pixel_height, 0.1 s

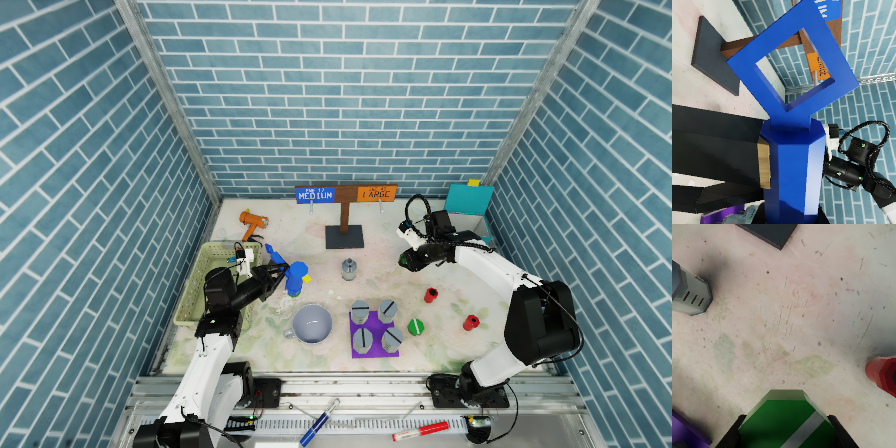R 235 759 487, -36 87 35, 81 10 58, 46. L -141 675 401, 70 18 70, 26 -97 -2, 23. Camera 883, 1 77 64, 100 -1 0

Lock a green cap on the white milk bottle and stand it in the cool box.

R396256134501495495454 L284269208500500500477
